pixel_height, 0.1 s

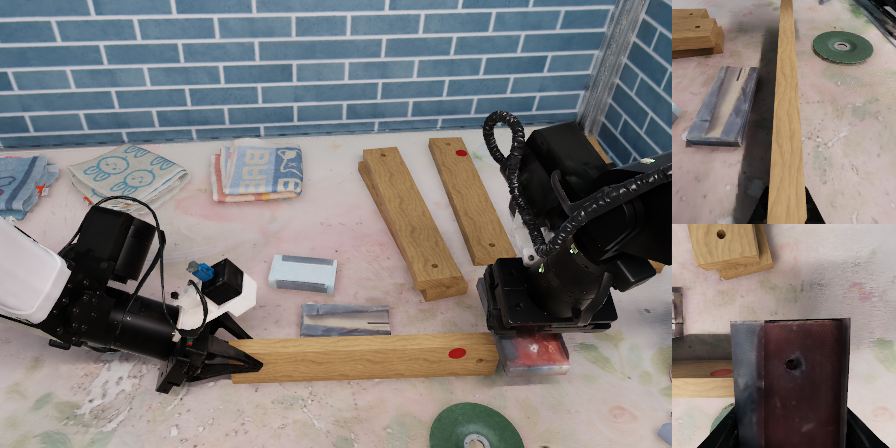R 209 462 379, -3 94 34, 100 0 6, 62. L -79 522 369, 87 48 5, 6 0 -100, 18. Camera 561, 2 66 75, 100 -3 0

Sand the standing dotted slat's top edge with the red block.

R523320098500500500460 L251357039500500500482
